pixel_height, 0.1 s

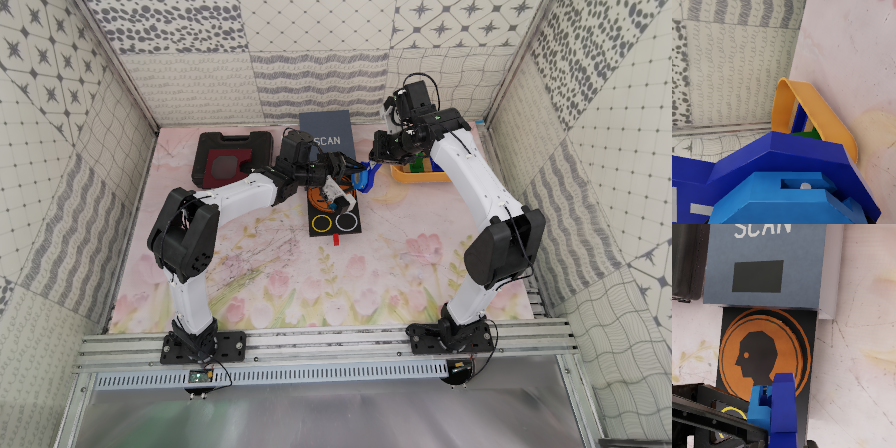R 100 683 575, -42 82 39, 91 38 19, 15. L 53 744 557, 91 34 21, -31 93 -20, 62. Camera 941, 0 87 49, 100 0 0

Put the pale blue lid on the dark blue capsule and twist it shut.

R377156258500500500489 L356177197500500500492
